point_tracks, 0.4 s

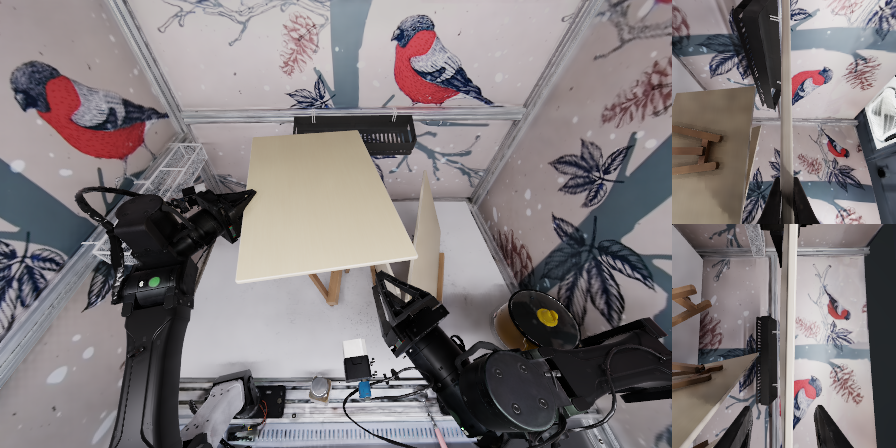R 72 99 377, -52 -66 55, 1 -64 -77, 45. L -180 -57 503, 59 -59 55, 2 -67 -74, 8. Camera 797, -1 -64 -77
0: (439.7, 361.1, 0.311)
1: (379.0, 295.6, 0.402)
2: (385.3, 277.2, 0.352)
10: (198.5, 231.6, 0.437)
11: (248.5, 191.5, 0.493)
12: (251.8, 201.6, 0.514)

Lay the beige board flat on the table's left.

0: (414.9, 317.6, 0.338)
1: (361.6, 267.7, 0.429)
2: (365.1, 246.2, 0.381)
10: (198.5, 231.6, 0.437)
11: (249.0, 193.0, 0.496)
12: (251.3, 200.2, 0.511)
